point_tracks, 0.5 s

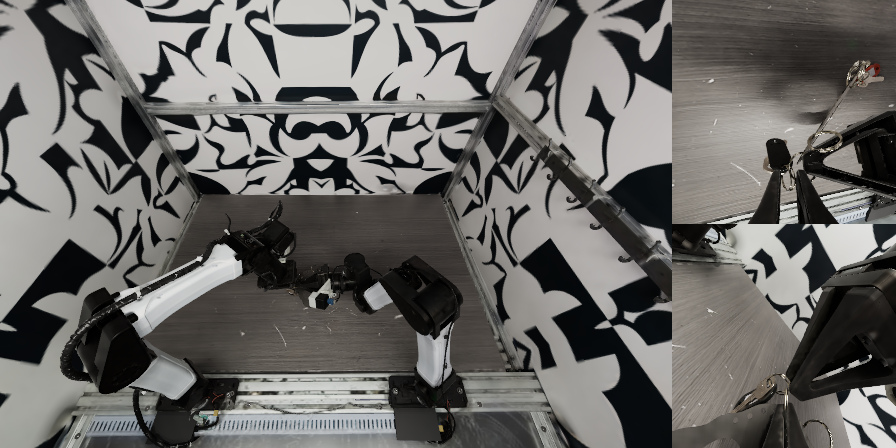R -108 185 731, -100 9 4, -9 -96 -25, 2. L -139 177 714, 23 53 82, 97 -17 -17, 13. Camera 802, 1 -63 -78
0: (339.9, 281.9, 0.727)
1: (300.9, 288.3, 0.734)
2: (300.0, 281.8, 0.729)
10: (270.3, 268.5, 0.616)
11: (294.2, 283.1, 0.711)
12: (283.6, 284.5, 0.717)

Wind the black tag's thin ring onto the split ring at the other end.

0: (339.9, 281.9, 0.727)
1: (300.9, 288.1, 0.734)
2: (300.0, 282.1, 0.729)
10: (271.3, 269.1, 0.616)
11: (295.1, 283.5, 0.712)
12: (284.3, 284.9, 0.717)
